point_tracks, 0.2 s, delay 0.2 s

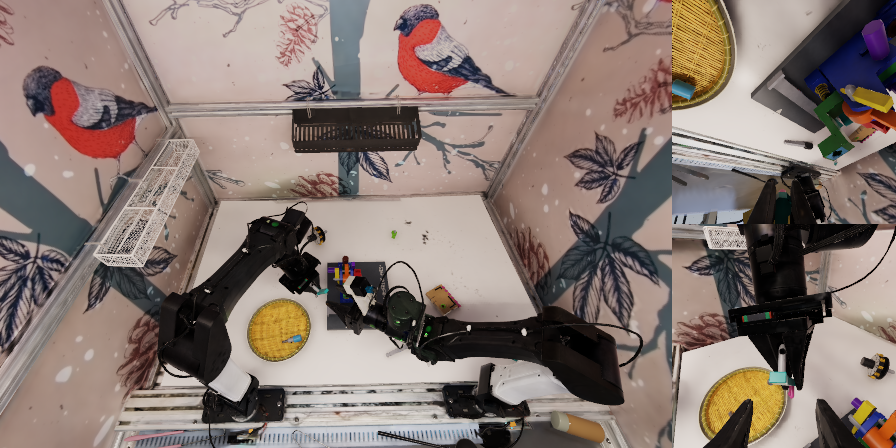R -1 179 717, -86 -28 43, 50 -65 57, 41. L -55 172 775, 43 65 63, 65 -70 29, 11. Camera 883, -1 -64 -77
0: (380.5, 317.1, 0.665)
1: (329.3, 306.6, 0.700)
2: (341.6, 287.1, 0.734)
10: (291.7, 263.2, 0.700)
11: (319.2, 284.2, 0.780)
12: (311.3, 293.3, 0.771)

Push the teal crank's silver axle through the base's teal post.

0: (373.4, 311.6, 0.665)
1: (322.4, 301.6, 0.699)
2: (335.0, 282.3, 0.734)
10: (291.7, 263.2, 0.700)
11: (317.8, 285.8, 0.778)
12: (312.8, 291.6, 0.773)
